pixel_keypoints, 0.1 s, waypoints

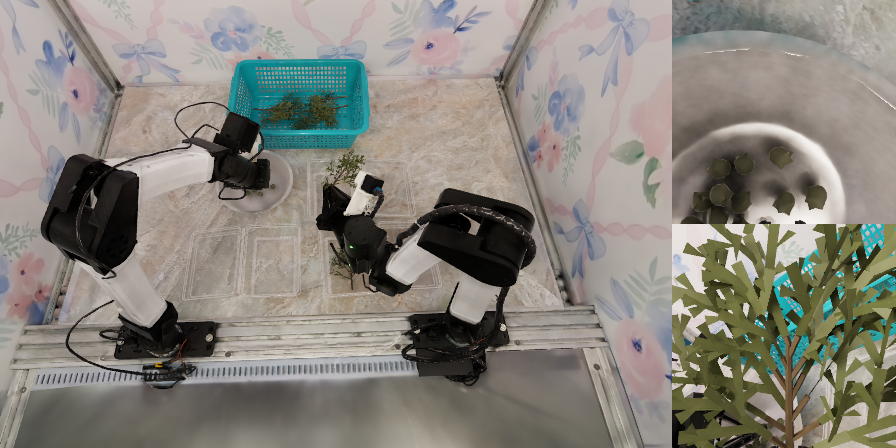R -13 -73 828, -37 -79 50, 73 8 67, 7. L -187 -110 942, 16 3 99, 99 4 -17, 12. Camera 838, 0 -46 -89

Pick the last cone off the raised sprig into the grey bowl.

R515516500490448503497451497 L405422504430433504422434502
